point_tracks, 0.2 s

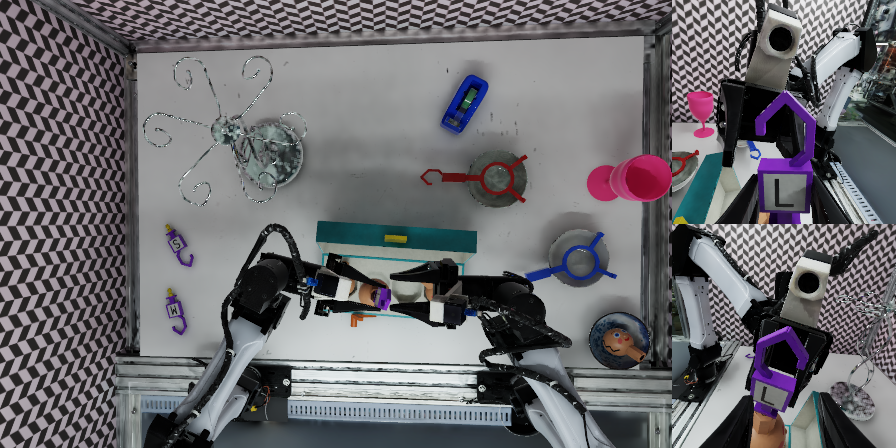R 99 110 777, -100 -1 5, 0 -99 -14, 45. L 65 118 787, 97 23 -11, -24 96 -11, 31. Camera 1071, -10 2 -99
0: (473.6, 293.2, 0.772)
1: (397.6, 311.8, 0.782)
2: (398.3, 272.5, 0.773)
10: (305.0, 278.8, 0.801)
11: (372.3, 311.9, 0.784)
12: (379.5, 281.0, 0.790)

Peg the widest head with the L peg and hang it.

0: (483.4, 290.0, 0.799)
1: (410.2, 309.2, 0.812)
2: (409.9, 270.4, 0.809)
10: (302.8, 278.2, 0.788)
11: (374.1, 299.6, 0.772)
12: (376.4, 287.2, 0.773)
